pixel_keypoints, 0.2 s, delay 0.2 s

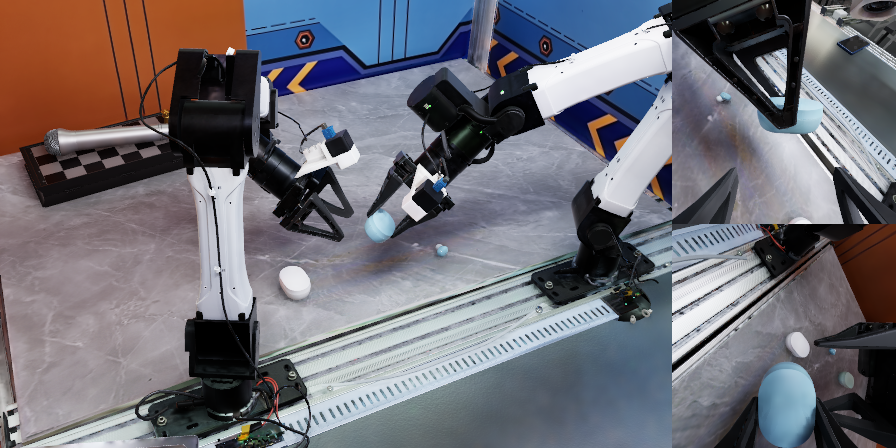R 73 -7 1082, -68 71 18, -73 -67 -14, 41. L 5 -5 1095, 79 61 12, -20 43 -88, 75. Camera 790, 0 -79 -61

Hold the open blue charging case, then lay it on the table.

R607411501562519497535480497 L449415488505515485518471489
